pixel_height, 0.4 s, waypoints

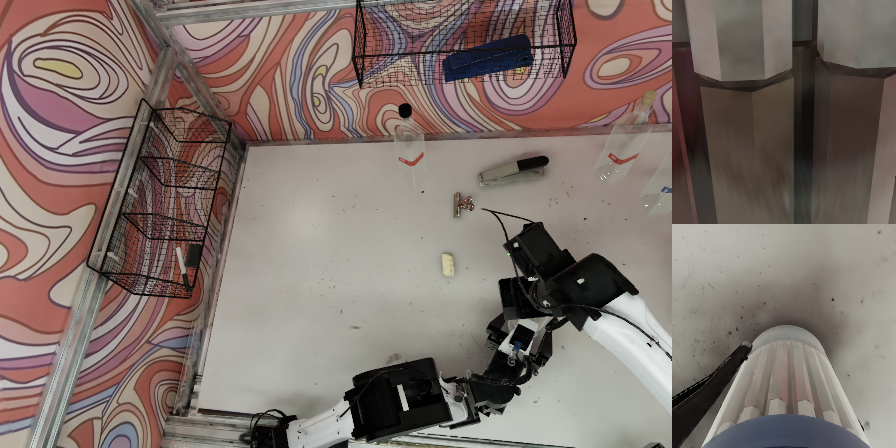R 168 865 267, -2 96 28, 100 0 7, 88. L 174 981 264, 53 2 85, 85 2 -53, 74. Camera 1064, -19 88 45, 98 21 0

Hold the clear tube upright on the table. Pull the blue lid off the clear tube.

R537296199500500499460 L525320059498499509471
